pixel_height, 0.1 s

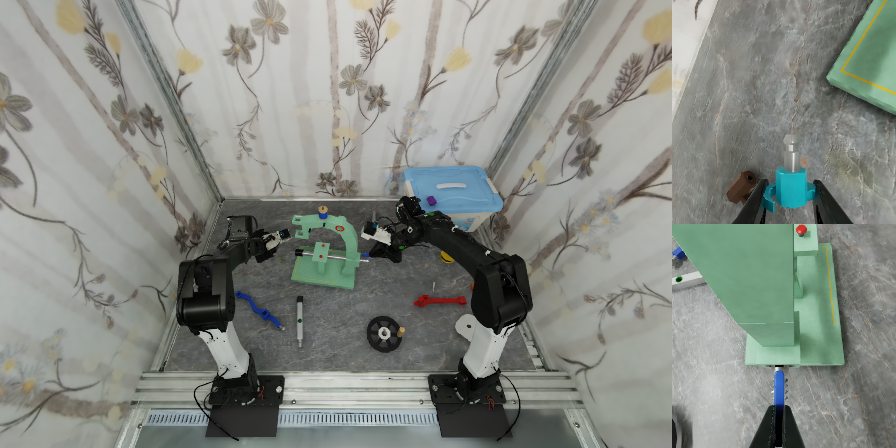R 122 750 486, -67 74 4, 14 7 99, 6. L -228 825 575, 34 73 59, 38 46 -80, 30. Camera 897, 0 78 63, 100 0 0

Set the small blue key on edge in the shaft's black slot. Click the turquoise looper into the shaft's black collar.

R374255144499500500494 L275243097529524503487
